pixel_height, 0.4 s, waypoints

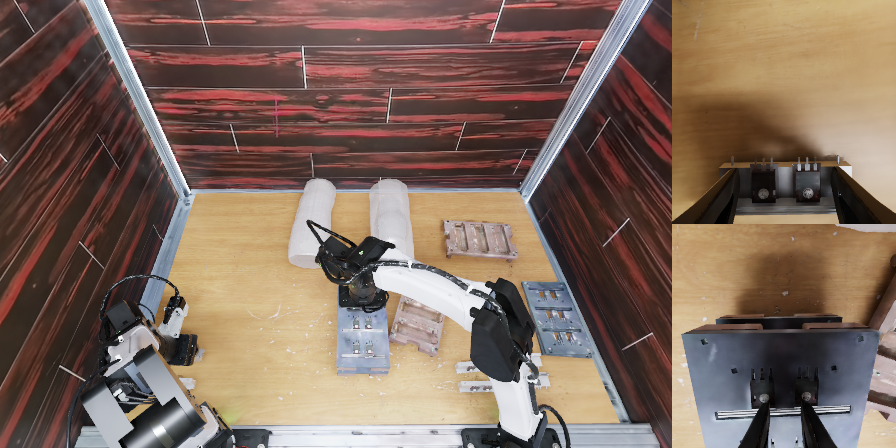R 57 781 389, 5 98 17, 100 -5 -1, 20. L -378 866 312, 2 94 33, 100 -1 -5, 61. Camera 890, 0 78 63, 100 1 0

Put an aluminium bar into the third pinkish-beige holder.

R362312094496500500499 L182349023499500500501
